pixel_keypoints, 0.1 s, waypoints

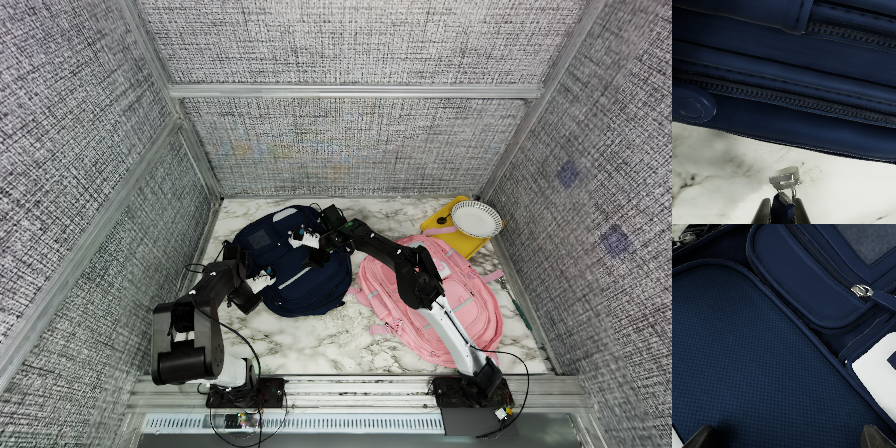R -106 109 981, -73 42 54, 1 -78 62, 78. L -268 257 887, 4 57 82, 75 53 -40, 10. Camera 886, 0 -64 -77

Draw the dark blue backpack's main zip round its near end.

R495533514472570518474540513 L411613465426638468422633463
